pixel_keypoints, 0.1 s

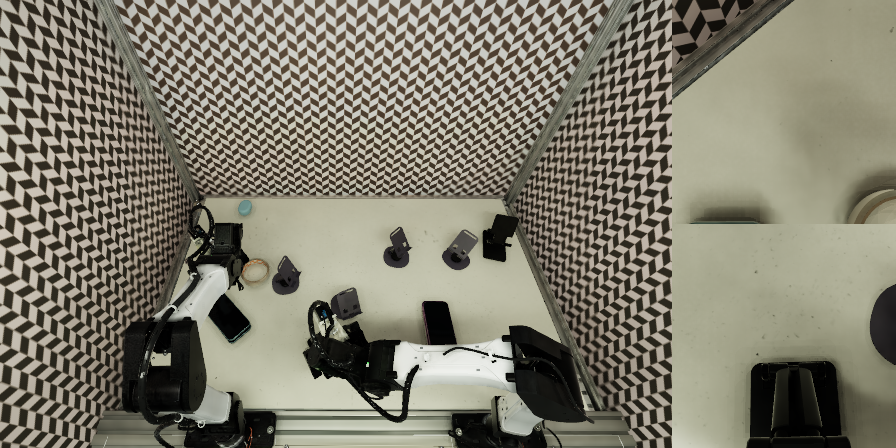R -20 278 791, -38 0 93, 85 -39 35, 93. L -327 111 901, -49 8 87, 71 -54 45, 93. Camera 905, 0 -63 -78

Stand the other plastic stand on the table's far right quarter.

R512705529472700525513659526 L389563500399542502361581498
